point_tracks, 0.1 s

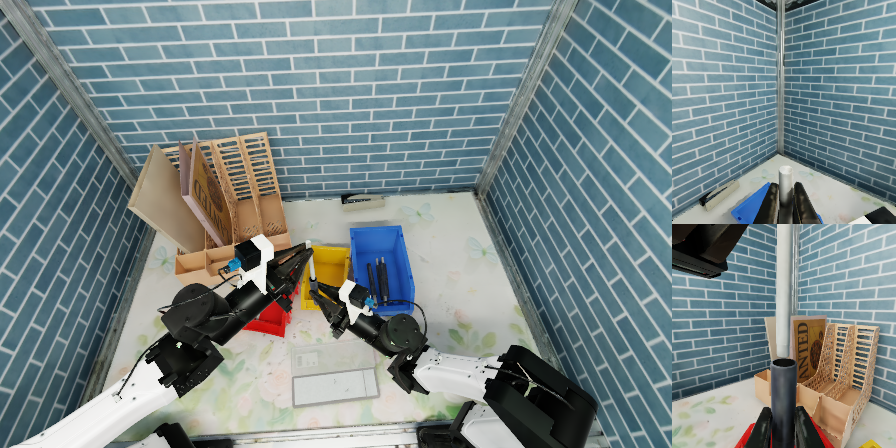R -38 136 687, -82 -55 14, 53 -67 51, 14. L -53 47 570, 73 -64 25, 66 58 -48, 8. Camera 888, -2 -62 -79
0: (366.7, 324.9, 0.671)
1: (313.0, 296.8, 0.679)
2: (322.2, 284.1, 0.696)
10: (248.4, 300.2, 0.540)
11: (309.7, 256.5, 0.563)
12: (299.6, 246.4, 0.576)

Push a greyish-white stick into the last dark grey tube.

0: (366.6, 324.9, 0.671)
1: (314.9, 294.2, 0.682)
2: (320.4, 286.6, 0.692)
10: (245.9, 301.4, 0.532)
11: (305.6, 253.6, 0.551)
12: (296.6, 244.9, 0.562)
